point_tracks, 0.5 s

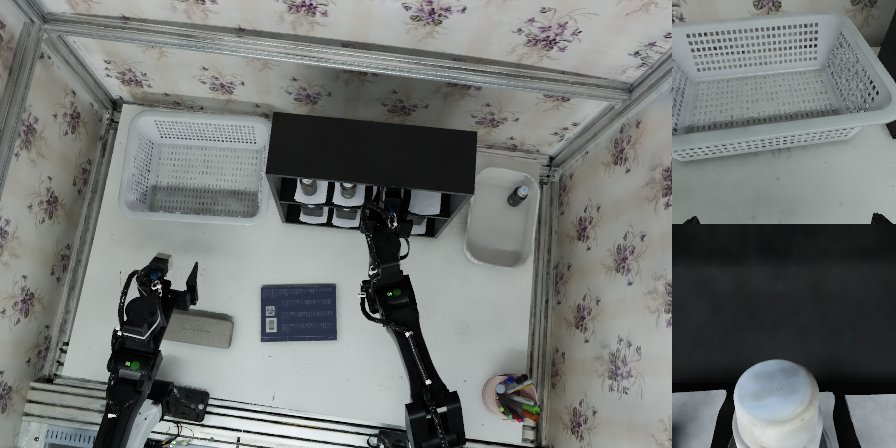R 110 -68 1267, 10 -89 44, 99 11 -2, 35. L -339 87 1297, 17 -77 61, 98 19 -4, 74. Camera 1481, 1 -23 -97
0: (385.0, 243.7, 1.215)
1: (375.8, 190.3, 1.268)
2: (401.7, 193.1, 1.267)
10: (157.7, 312.5, 1.224)
11: (199.0, 268.7, 1.296)
12: (156.3, 260.1, 1.299)

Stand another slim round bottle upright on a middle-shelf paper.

0: (384.7, 243.9, 1.219)
1: (376.6, 190.5, 1.271)
2: (400.4, 193.0, 1.270)
10: (157.7, 312.6, 1.224)
11: (199.0, 268.7, 1.296)
12: (156.4, 260.1, 1.299)
